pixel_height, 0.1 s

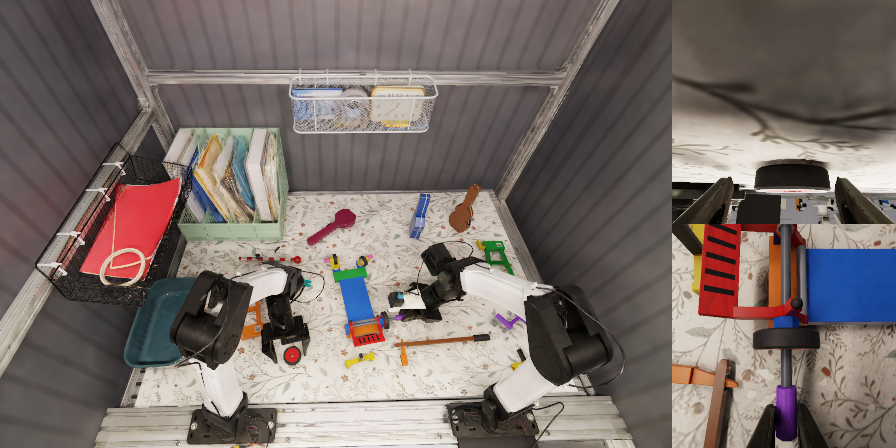R 188 842 354, -53 84 -10, -18 0 98, 13. L -123 874 262, 12 86 -50, 97 1 24, 70. Camera 894, 0 78 63, 100 0 0

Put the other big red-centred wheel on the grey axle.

R405315052500500500487 L292353017502499500501
